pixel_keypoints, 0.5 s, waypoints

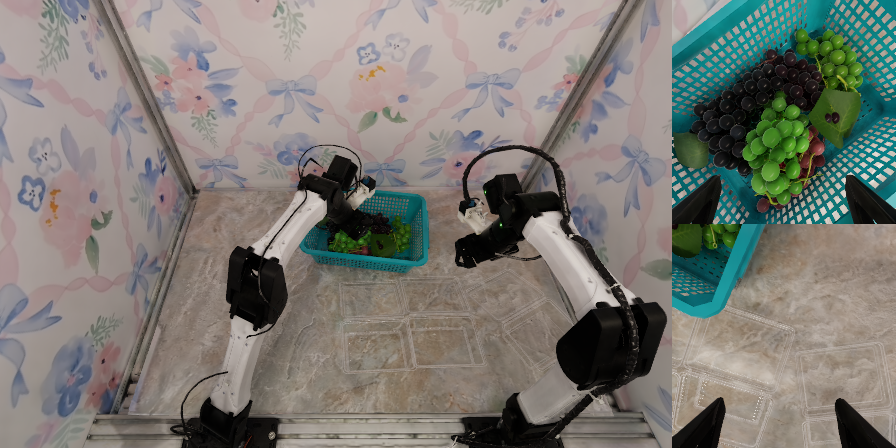R 335 79 842, -8 44 89, 94 -26 21, 80. L 44 -5 958, 34 27 90, 69 58 -44, 93. Camera 888, 0 -63 -78

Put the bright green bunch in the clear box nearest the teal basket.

R662518500621556501654541499 L509492586535528579507497575
